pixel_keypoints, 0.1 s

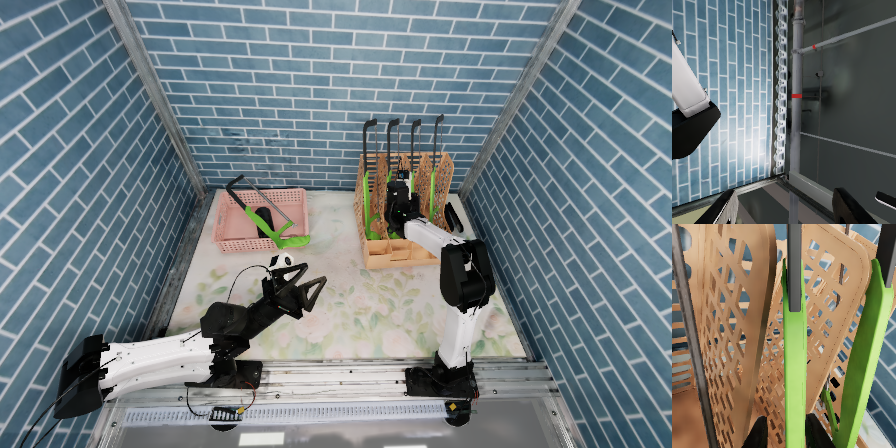R 269 -100 983, 50 -41 76, 85 9 -52, 26. L -49 104 561, 76 -62 -17, -57 -52 -63, 59. Camera 882, 5 -62 -78

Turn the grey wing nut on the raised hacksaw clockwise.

R564477503571457499580457505 L434626500463563496489588503
